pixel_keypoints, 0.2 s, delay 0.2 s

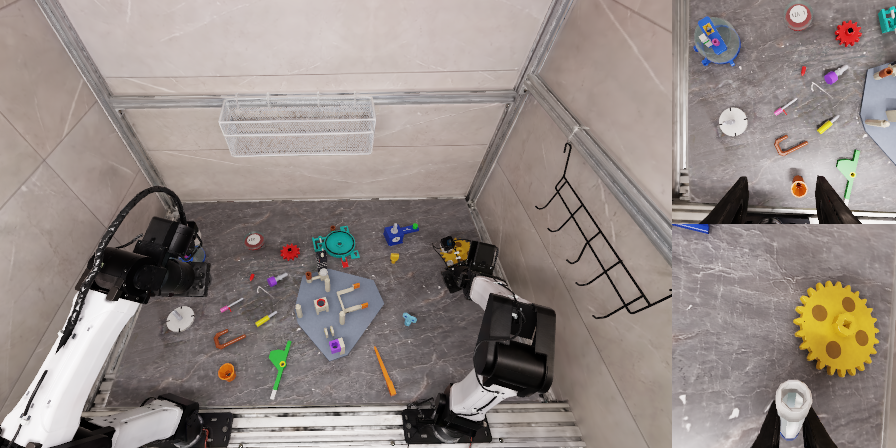R 358 145 960, 6 0 100, 92 -39 -5, 17. L -308 126 697, -5 23 97, 100 2 4, 45. Camera 896, -1 -64 -77

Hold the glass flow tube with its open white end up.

R624576496610551492618550490 L337580500374585500348584500
